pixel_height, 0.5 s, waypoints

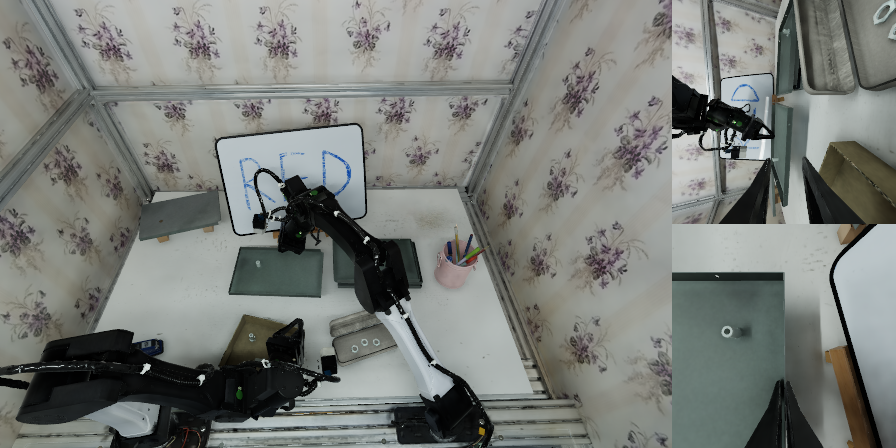R -152 777 576, -52 85 4, 3 -3 100, 2. L -83 748 326, 28 27 92, 4 96 -29, 28. Camera 863, 0 76 65, 100 0 0

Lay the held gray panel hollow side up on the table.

R280259043495494500498 L292337091455494486499
